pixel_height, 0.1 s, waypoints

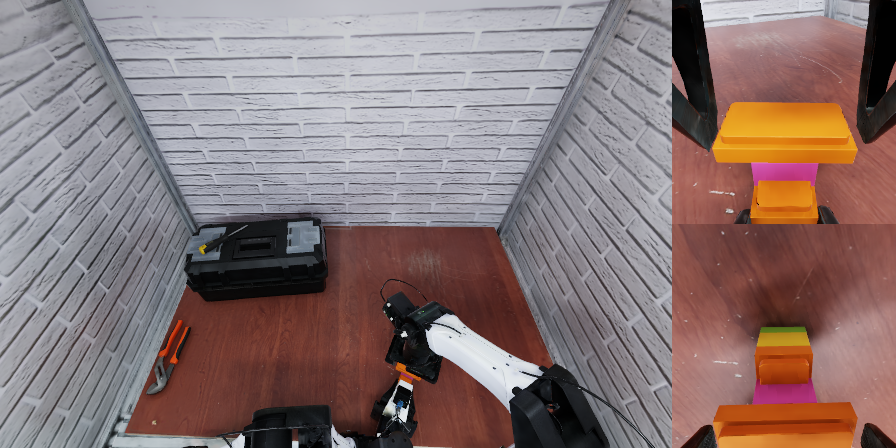R 164 818 279, 1 100 -1, 89 -2 -46, 75. L 145 859 246, 43 20 88, 90 2 -44, 30. Camera 891, -2 72 69, 100 3 0

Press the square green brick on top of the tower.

R410368075500501500501 L403388032499500500470
